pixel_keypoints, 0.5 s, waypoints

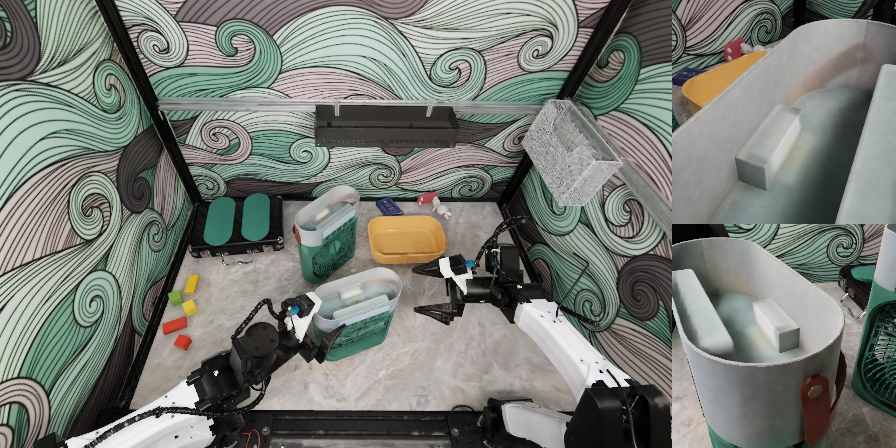R 186 146 732, -98 3 20, 11 -76 64, 93. L -23 194 705, 70 -38 60, 69 56 -46, 89. Camera 884, 1 -65 -76

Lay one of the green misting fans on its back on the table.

R639599496585635487580567491 L445684500506657503473609497
